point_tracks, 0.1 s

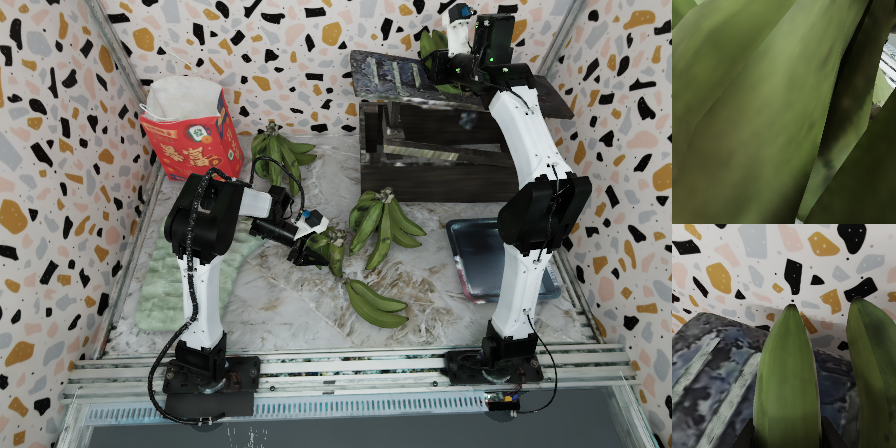R 216 -370 831, -41 -48 78, 91 -23 33, 35. L -20 73 917, 90 42 12, -25 71 -66, 61. Camera 851, 0 -56 -83
0: (466.9, 69.6, 0.738)
1: (420.8, 62.4, 0.822)
2: (440.8, 60.4, 0.840)
10: (284.3, 232.9, 0.903)
11: (323.8, 265.5, 0.891)
12: (332.1, 241.1, 0.944)

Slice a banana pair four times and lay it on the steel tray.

0: (494.1, 69.0, 0.744)
1: (448.8, 57.8, 0.827)
2: (466.2, 56.7, 0.842)
10: (284.4, 232.9, 0.903)
11: (324.1, 264.5, 0.893)
12: (331.9, 241.8, 0.942)
